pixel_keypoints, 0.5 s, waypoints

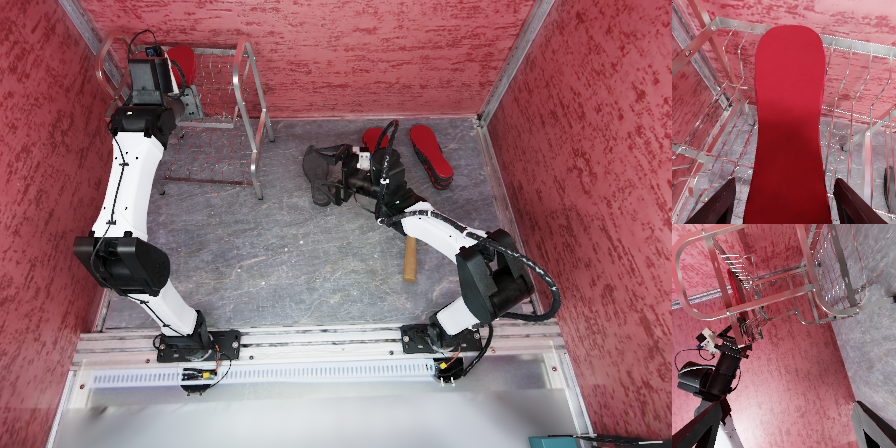R -39 -133 856, -88 -33 33, 2 69 73, 95. L -368 -289 833, -19 -46 87, 98 -19 11, 68. Camera 955, 1 -46 -89

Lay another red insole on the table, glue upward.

R529439500483386497485447503 L332327493362309494324318494
